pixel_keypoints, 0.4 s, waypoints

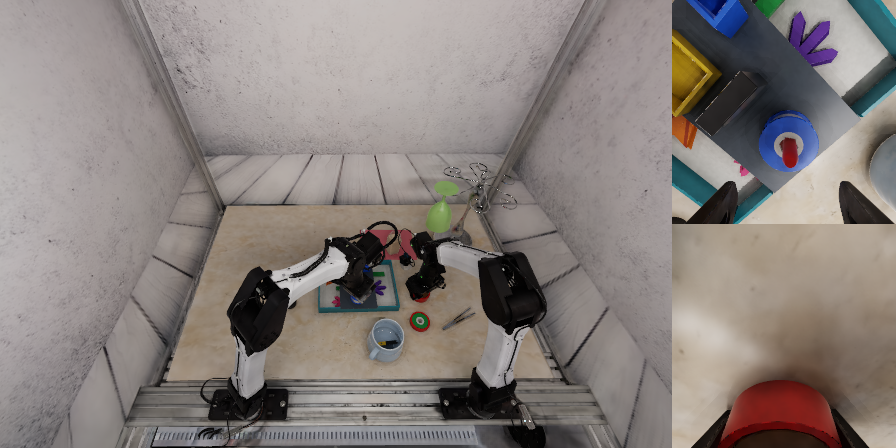R 288 233 964, 0 67 74, 86 -38 35, 62. L 61 203 872, 13 53 84, 73 51 -44, 64. Camera 886, 0 -67 -74

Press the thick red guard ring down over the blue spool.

R593570492579604500588596485 L512582494529616493506587498
